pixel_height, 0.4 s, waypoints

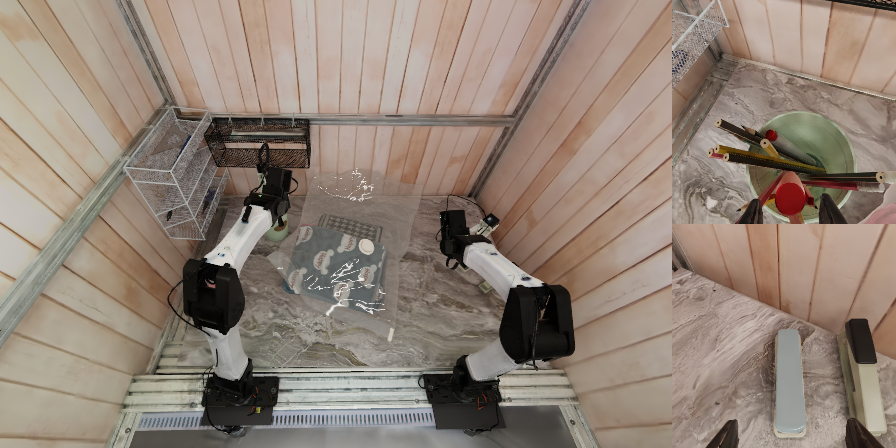R 457 717 503, 73 54 42, 50 0 -86, 59. L -216 644 628, -35 60 72, 92 6 40, 31. Camera 881, 1 78 63, 100 -1 0

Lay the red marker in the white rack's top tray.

R476244164500500500501 L268198231501502498501
